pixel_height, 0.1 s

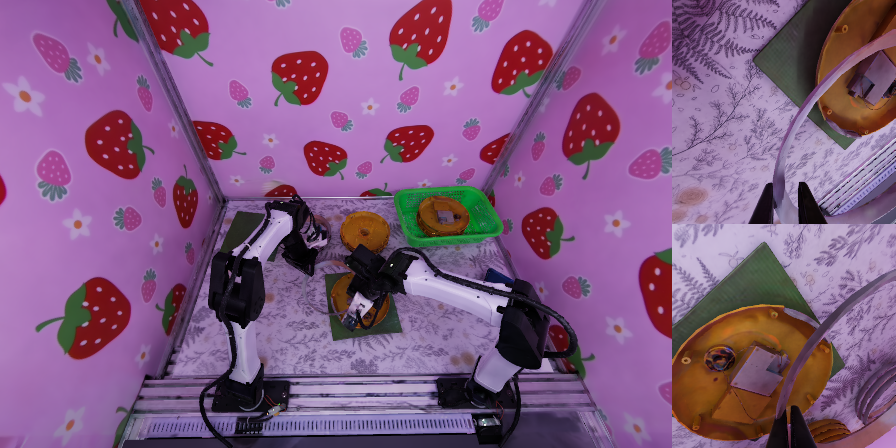R 62 754 345, -30 94 15, -83 -33 45, 3. L -86 754 435, 28 94 -20, 76 -34 -55, 16. Camera 874, 0 77 64, 100 0 0

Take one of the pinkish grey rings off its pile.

R357298120500500500498 L308270125500500500501
